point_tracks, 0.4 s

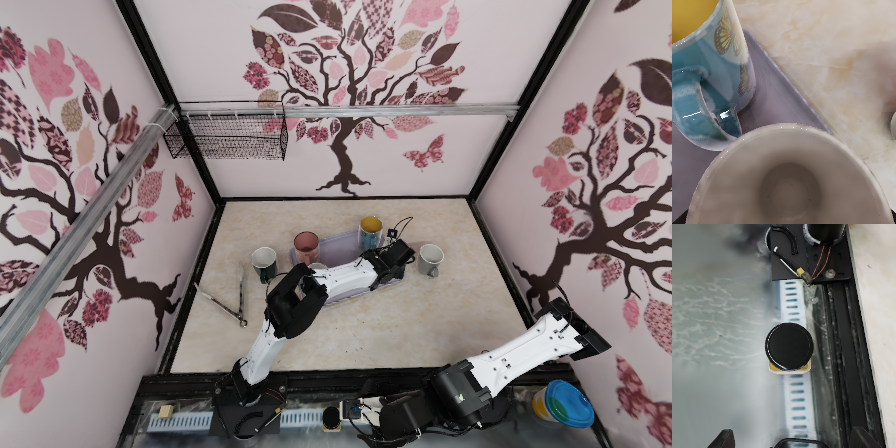R 57 422 596, -63 50 59, 0 -76 65, 69. L 170 125 932, 20 -5 98, 96 22 -19, 81. Camera 877, 0 -64 -76
0: (404.7, 410.3, 0.525)
1: (363.2, 441.3, 0.567)
2: (360.8, 392.2, 0.625)
10: (384.5, 267.3, 0.815)
11: (400.2, 263.9, 0.923)
12: (371.1, 256.7, 0.942)

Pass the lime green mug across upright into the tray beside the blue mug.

0: (404.6, 410.6, 0.527)
1: (362.9, 439.9, 0.571)
2: (361.3, 391.4, 0.628)
10: (383.9, 267.6, 0.815)
11: (396.5, 263.4, 0.925)
12: (372.9, 257.5, 0.940)
